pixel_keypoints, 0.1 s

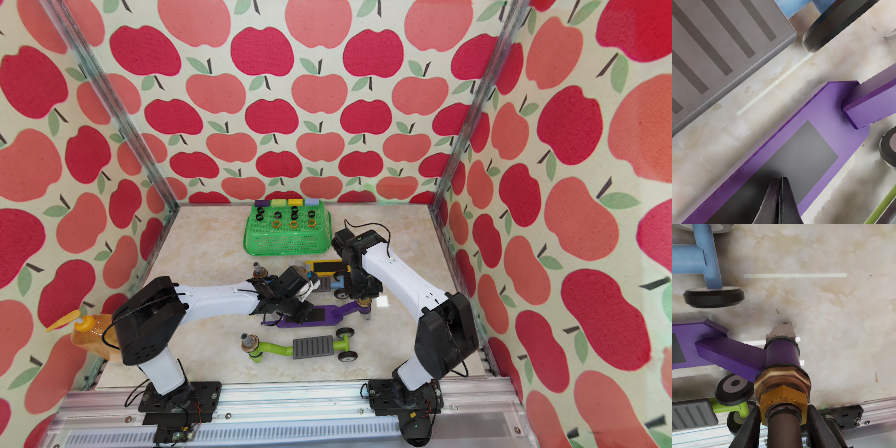R 81 210 800, 12 65 75, 99 -10 -7, 30. L -88 281 874, 44 46 77, 76 27 -59, 0. Camera 879, 2 -66 -75

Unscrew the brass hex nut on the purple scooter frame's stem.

R525577499521614490532603508 L449625511470643511464639510
